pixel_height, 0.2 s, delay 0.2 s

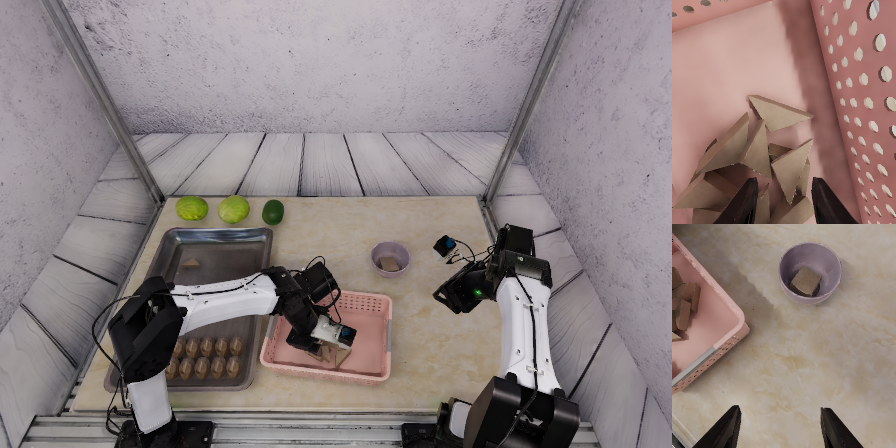R 238 697 429, -36 82 44, 78 1 63, 54. L -49 827 360, 31 94 -11, -38 2 -93, 35. Camera 887, -1 74 67, 100 2 0

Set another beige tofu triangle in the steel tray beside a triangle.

R447289191500500500501 L321348042500499500499
